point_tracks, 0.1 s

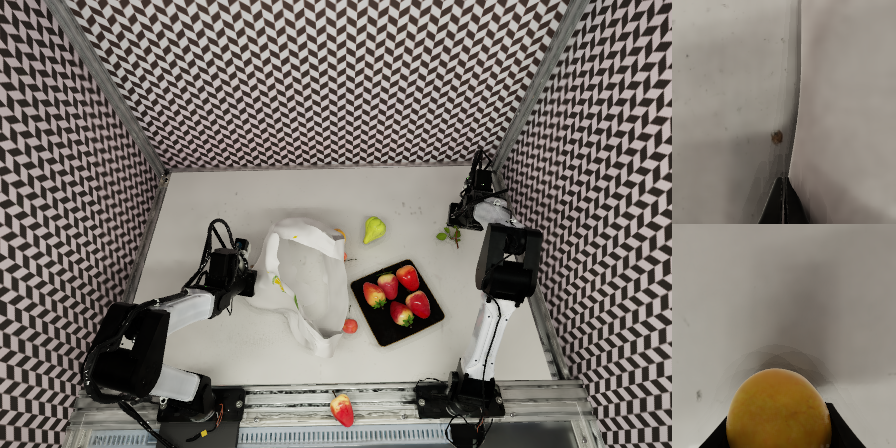R 379 -8 1117, 9 18 98, 98 15 -11, 52. L -250 144 1039, 13 -9 99, 98 14 -12, 2. Camera 978, -2 -54 -84
0: (471.3, 213.4, 0.999)
1: (448.5, 219.7, 1.121)
2: (472.5, 223.2, 1.113)
10: (230.1, 285.8, 0.921)
11: (251.4, 275.4, 1.038)
12: (244.0, 274.2, 1.041)

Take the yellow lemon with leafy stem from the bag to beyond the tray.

0: (471.1, 211.9, 0.998)
1: (454.7, 218.6, 1.118)
2: (465.1, 220.1, 1.115)
10: (230.1, 285.8, 0.921)
11: (250.9, 275.4, 1.038)
12: (244.2, 274.3, 1.040)
